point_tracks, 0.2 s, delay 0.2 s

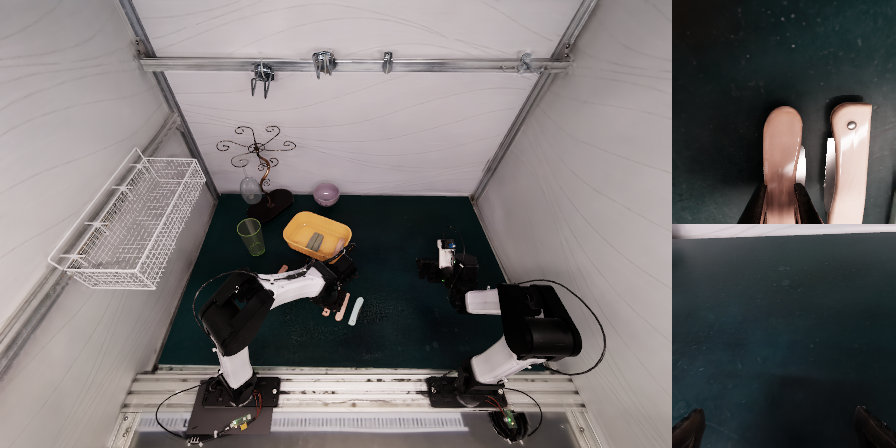R 334 130 951, -17 -34 92, 98 -4 17, 94. L -20 255 892, 5 48 88, 93 30 -22, 19. Camera 872, 1 -64 -77
0: (450.7, 279.1, 0.841)
1: (416.1, 262.0, 0.942)
2: (446.3, 260.0, 0.961)
10: (327.0, 292.3, 0.786)
11: (335.5, 304.0, 0.887)
12: (324.4, 299.6, 0.896)

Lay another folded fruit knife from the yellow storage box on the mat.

0: (450.7, 279.0, 0.841)
1: (416.1, 261.9, 0.942)
2: (446.3, 260.0, 0.961)
10: (327.8, 291.2, 0.786)
11: (336.5, 300.6, 0.890)
12: (327.5, 297.2, 0.897)
